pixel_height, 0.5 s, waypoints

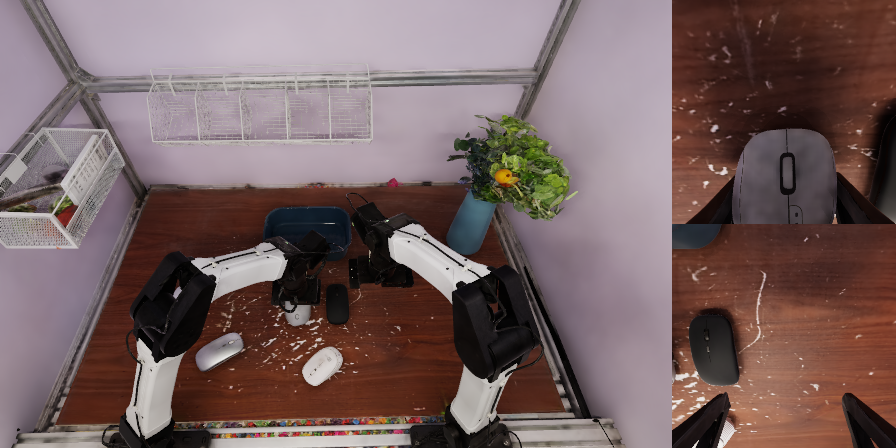R 100 777 453, 1 99 15, 100 -1 2, 88. L -96 859 452, 0 99 14, 100 0 -1, 64. Camera 886, 0 77 63, 100 0 0

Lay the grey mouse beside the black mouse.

R378283109500500500501 L298299023501498502459
